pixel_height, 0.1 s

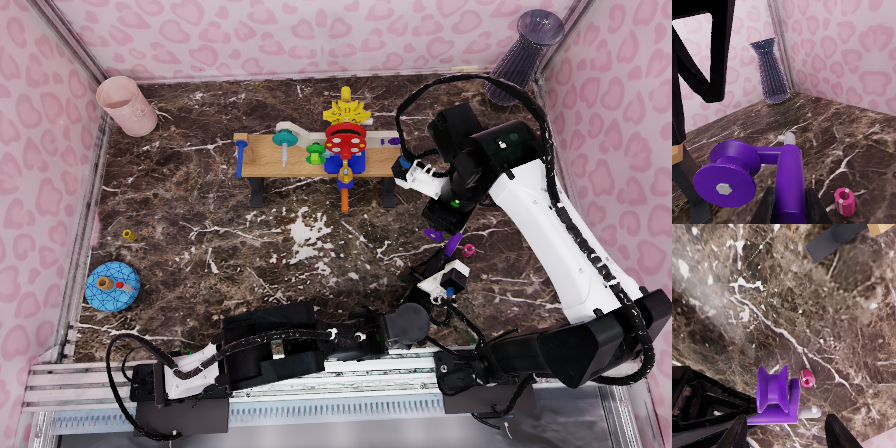R 192 682 270, -4 100 5, 55 -1 84, 50. L 213 746 212, 55 2 84, 81 25 -53, 18. Camera 879, 0 94 34, 100 0 0

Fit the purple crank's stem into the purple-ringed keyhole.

R459211221511502517501 L447254136501500501486
